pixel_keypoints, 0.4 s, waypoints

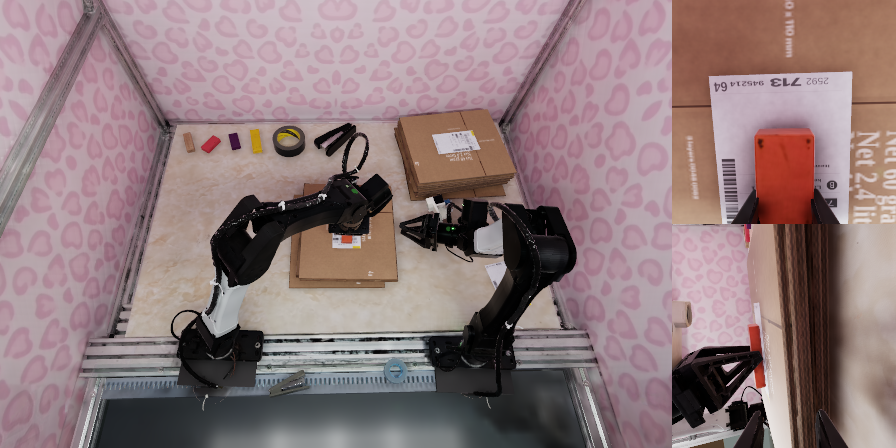R 191 13 1008, -93 -12 36, 25 53 81, 31. L 30 8 997, -3 19 98, 100 3 2, 29. Camera 941, 1 -48 -88

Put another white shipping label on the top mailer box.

R609518502563505501565517495 L512500525513516521501515520
